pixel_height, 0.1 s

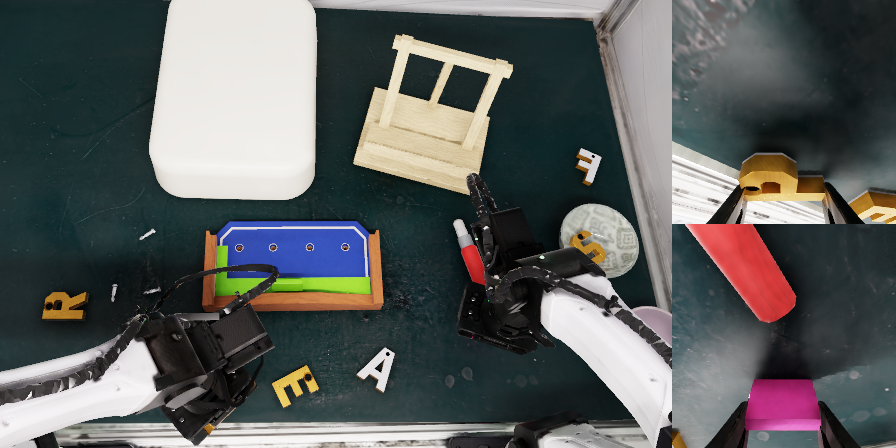R 263 824 186, 0 100 0, 95 0 -30, 47. L -94 839 81, 16 98 -14, 70 -1 71, 53. Camera 860, 6 92 38, 100 -7 0

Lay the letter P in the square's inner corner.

R482331035500500500453 L221407034504498493459
